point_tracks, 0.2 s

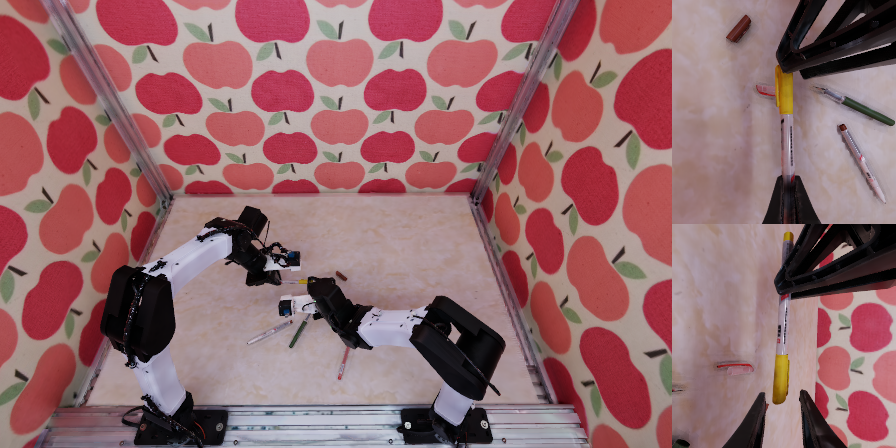R -65 166 888, -42 -28 86, -4 -94 -33, 29. L -162 156 899, 42 58 70, 1 77 -64, 9. Camera 886, -1 -64 -77
0: (330.0, 306.4, 0.785)
1: (312.8, 292.4, 0.896)
2: (311.6, 276.6, 0.880)
10: (251.3, 258.5, 0.815)
11: (277.0, 284.9, 0.890)
12: (278.1, 275.8, 0.908)

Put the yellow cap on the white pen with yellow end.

0: (333.1, 308.8, 0.772)
1: (315.1, 294.7, 0.884)
2: (314.2, 278.6, 0.868)
10: (246.8, 259.0, 0.812)
11: (275.0, 284.0, 0.886)
12: (275.8, 277.7, 0.899)
